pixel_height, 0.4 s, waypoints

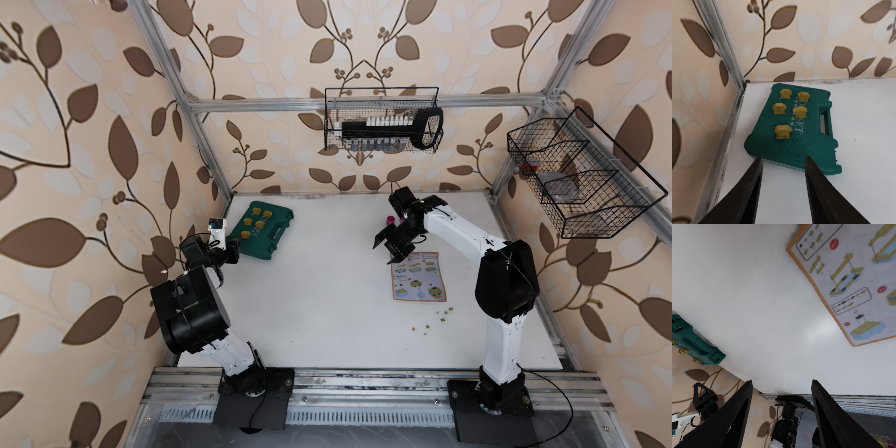R 121 749 485, -43 90 3, 63 32 -71, 61. L -371 751 550, 10 43 90, 99 -1 -11, 44. Camera 881, -3 78 63, 100 4 0

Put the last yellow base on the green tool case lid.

R383254132500500500499 L233242128498500499501
